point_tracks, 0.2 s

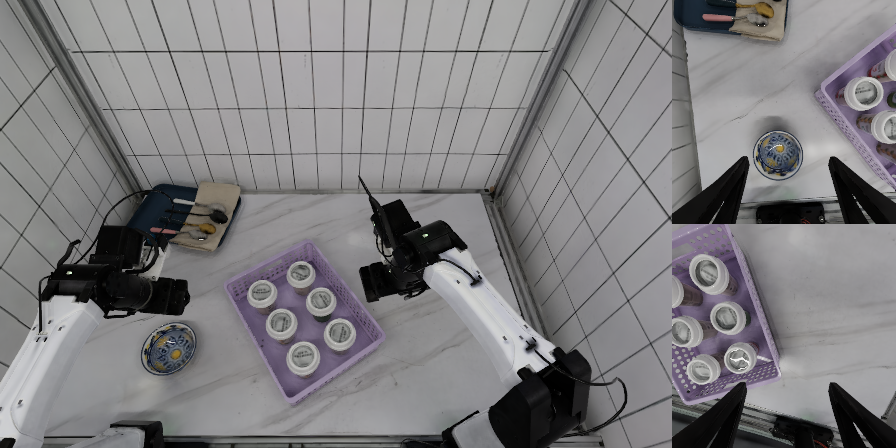R 110 130 785, -10 40 91, 97 -18 19, 85. L -353 152 781, 4 27 96, 100 7 -6, 85. Camera 889, 0 -64 -77
0: (404.4, 269.6, 0.676)
1: (365.0, 291.9, 0.775)
2: (412.5, 281.2, 0.795)
10: (132.6, 291.8, 0.666)
11: (189.8, 299.6, 0.778)
12: (140.3, 295.7, 0.784)

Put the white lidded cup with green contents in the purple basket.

0: (446.1, 281.2, 0.672)
1: (401.8, 295.4, 0.780)
2: (450.8, 287.9, 0.791)
10: (132.6, 291.8, 0.666)
11: (189.9, 299.5, 0.778)
12: (140.2, 295.6, 0.784)
